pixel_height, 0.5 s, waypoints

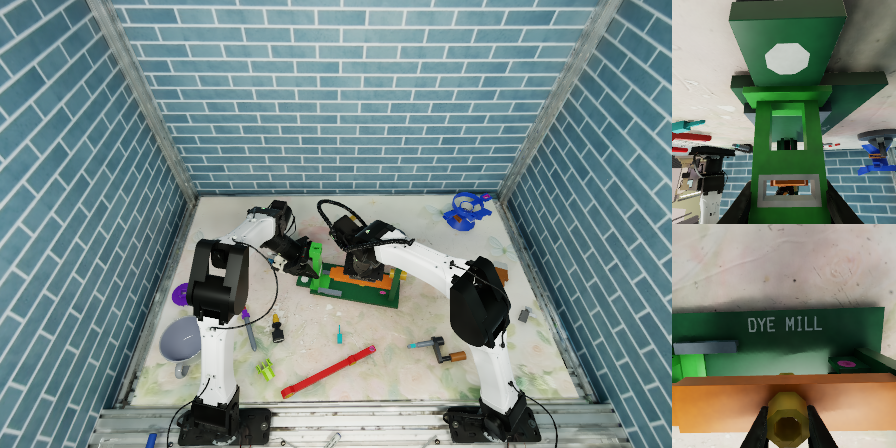R 82 804 482, 5 96 26, 98 0 -19, 26. L -49 817 508, 69 72 -12, 19 -1 98, 46. Camera 903, 1 77 64, 100 -1 0

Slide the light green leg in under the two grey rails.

R363275098499500500486 L322270085499499500496
